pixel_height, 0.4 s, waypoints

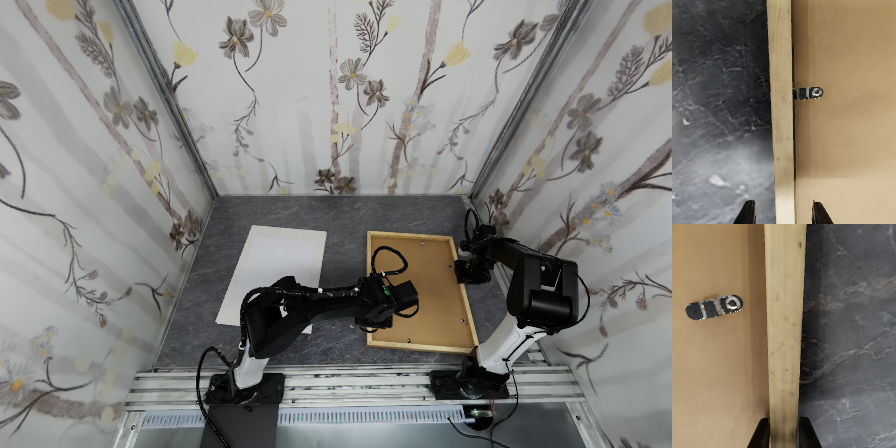R 448 852 456, 0 100 9, 100 0 -8, 13. L 116 820 312, 3 98 21, 99 -1 -10, 30. Camera 880, 1 77 64, 100 -1 0

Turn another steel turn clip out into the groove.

R462281028500500500487 L371316063504498501499
